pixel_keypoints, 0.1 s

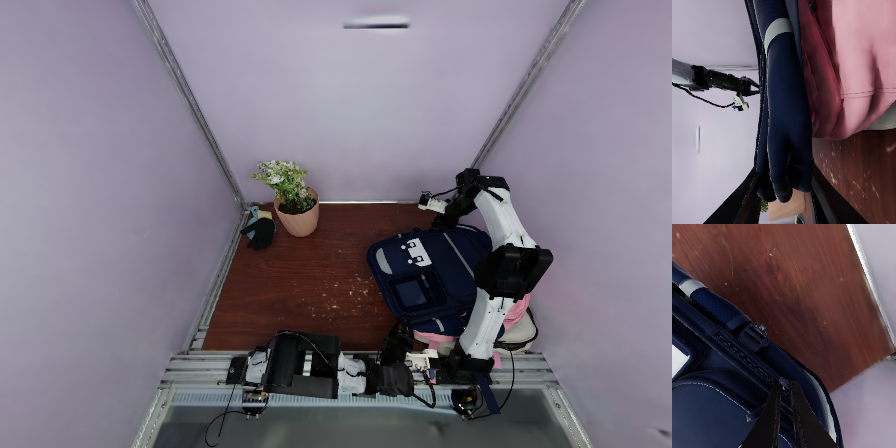R 388 -1 775, -20 43 88, 53 -71 46, 8. L 213 300 620, 48 -62 62, -4 69 72, 37. Camera 790, -1 -64 -77

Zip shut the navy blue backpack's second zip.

R606480493588511485588506481 L556704503568647481571644524
